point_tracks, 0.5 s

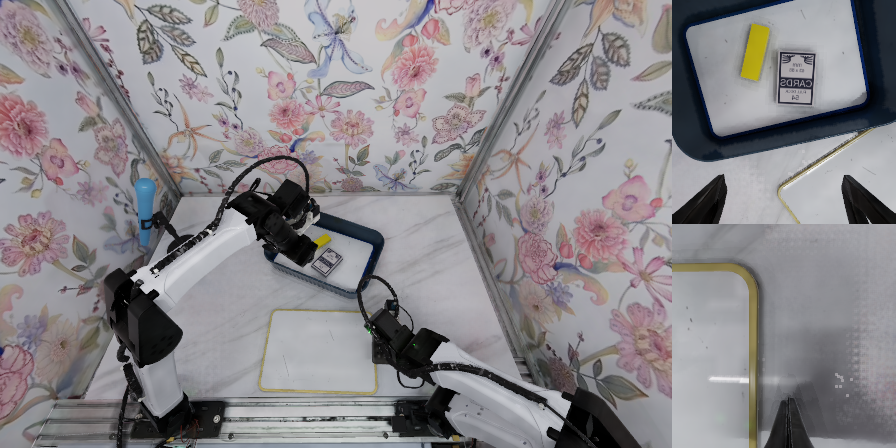R 132 328 735, -8 33 94, 100 6 7, 0. L -101 71 735, 20 39 90, 81 45 -38, 82. Camera 794, 0 -64 -77
0: (398.6, 351.0, 0.622)
1: (381.5, 346.4, 0.734)
2: (388.9, 346.6, 0.735)
10: (281.5, 234.5, 0.627)
11: (313.2, 260.2, 0.716)
12: (284.4, 241.4, 0.754)

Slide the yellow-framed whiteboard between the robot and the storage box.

0: (414.8, 330.8, 0.572)
1: (387.4, 327.5, 0.685)
2: (411.6, 327.6, 0.687)
10: (281.6, 234.4, 0.627)
11: (313.2, 260.2, 0.716)
12: (284.5, 241.4, 0.754)
